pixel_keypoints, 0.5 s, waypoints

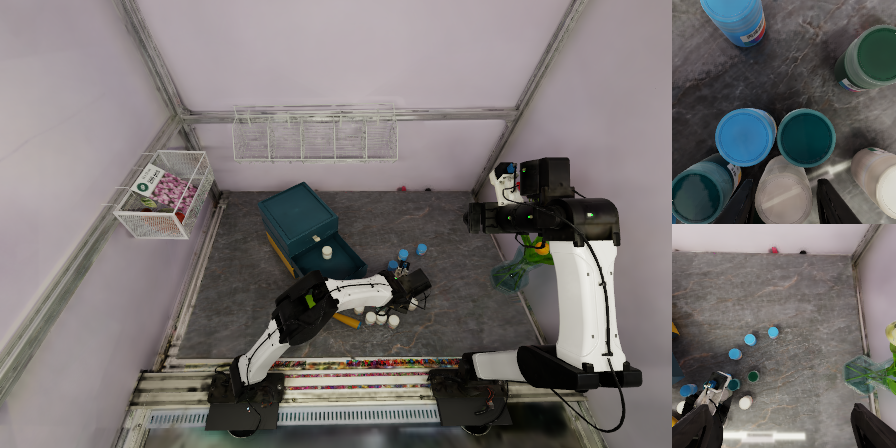R 359 -14 656, -2 -1 100, 100 -2 2, 89. L 186 242 906, 16 27 95, 91 33 -25, 43. Camera 891, 1 -62 -78

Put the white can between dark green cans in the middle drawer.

R684490500627492500672490500 L558605484563610488550603484
